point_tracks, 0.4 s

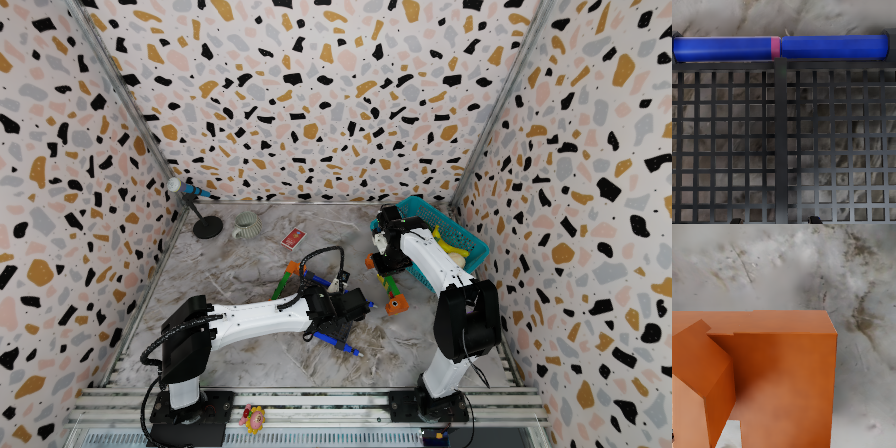R 154 147 868, -4 55 84, 95 -23 20, 16. L -29 238 814, -4 13 99, 90 42 -2, 28. Camera 889, 1 -64 -76
0: (394.9, 254.2, 0.767)
1: (381.1, 273.7, 0.864)
2: (391.9, 270.6, 0.871)
10: (326.1, 314.8, 0.695)
11: (333.6, 310.6, 0.813)
12: (318.4, 303.4, 0.814)

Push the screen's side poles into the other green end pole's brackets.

0: (394.9, 254.1, 0.767)
1: (383.3, 273.0, 0.866)
2: (389.6, 271.3, 0.870)
10: (326.8, 315.0, 0.722)
11: (334.8, 311.3, 0.840)
12: (318.4, 303.5, 0.841)
